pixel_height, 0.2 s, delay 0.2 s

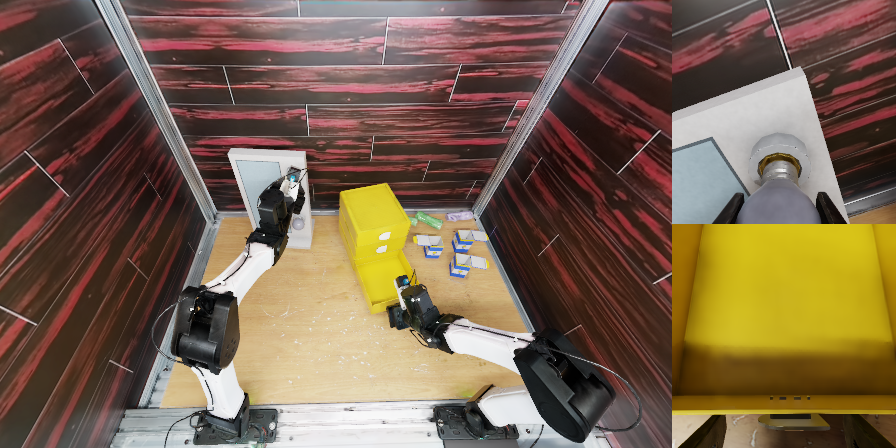R 209 835 378, -18 76 62, 96 1 27, 68. L -133 540 639, 8 0 100, 94 34 -8, 41. Camera 882, 1 75 66, 100 -1 0

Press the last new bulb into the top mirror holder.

R399307046500500500499 L291182343497501461493
